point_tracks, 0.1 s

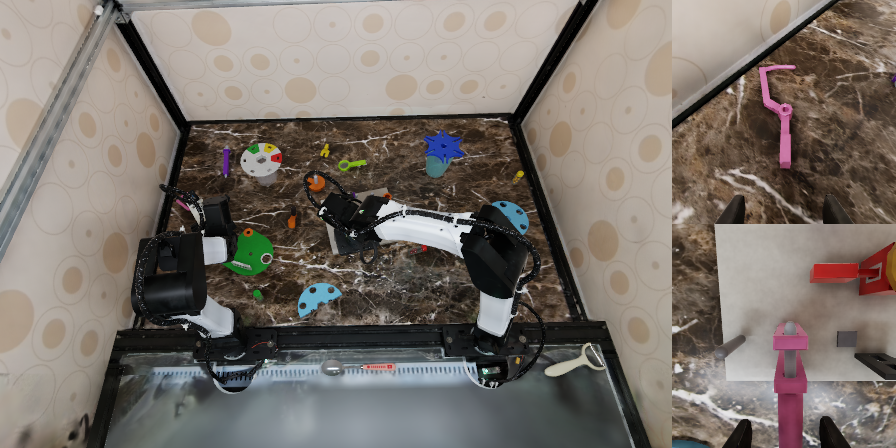R 46 50 934, -5 21 98, 98 -20 9, 43. L -365 -8 1001, -53 -25 81, 75 -58 32, 48. Camera 923, -2 -47 -88
0: (358.4, 234.6, 0.817)
1: (341.5, 245.3, 0.931)
2: (364.9, 240.4, 0.937)
10: (218.3, 232.6, 0.904)
11: (217.3, 214.3, 1.011)
12: (196.6, 228.1, 0.990)

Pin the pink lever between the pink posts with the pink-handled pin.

0: (358.6, 234.6, 0.817)
1: (349.4, 243.7, 0.933)
2: (356.8, 242.2, 0.935)
10: (218.3, 232.6, 0.904)
11: (217.0, 214.3, 1.011)
12: (196.7, 227.9, 0.990)
